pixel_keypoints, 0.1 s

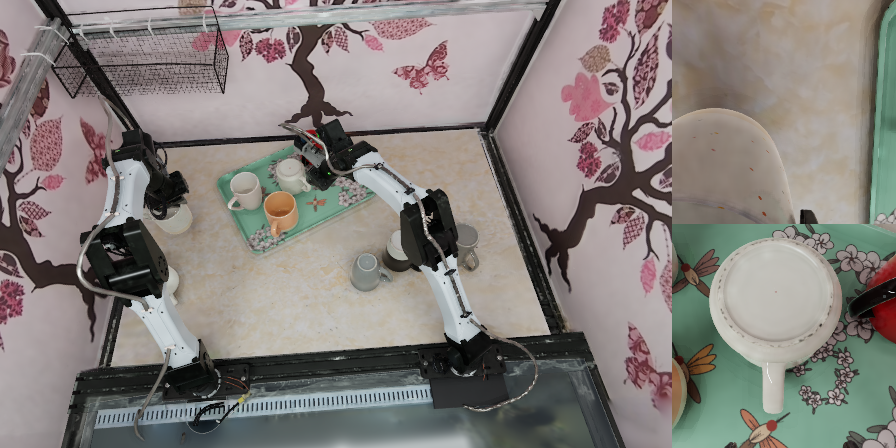R -58 -138 1045, -47 7 88, 60 -71 37, 45. L -417 -60 990, 6 28 96, 88 -47 8, 8. Camera 956, -2 -49 -87

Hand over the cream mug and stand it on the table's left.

R499416501471443499487418503 L324454527349480521343484521
